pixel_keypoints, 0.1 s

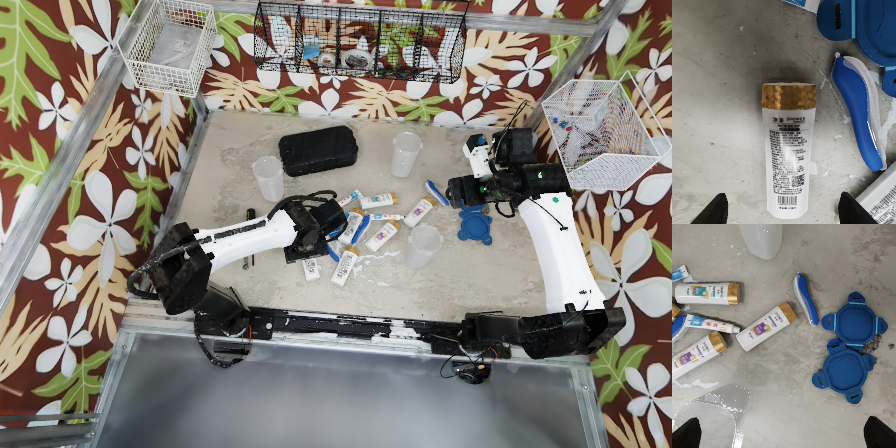R 310 -79 825, -12 -3 99, 97 -19 11, 93. L -80 74 936, -5 28 96, 97 -22 12, 61. Camera 944, 2 -47 -88

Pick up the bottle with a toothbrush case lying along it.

R648444497596463485634450502 L471529525486538521461547525
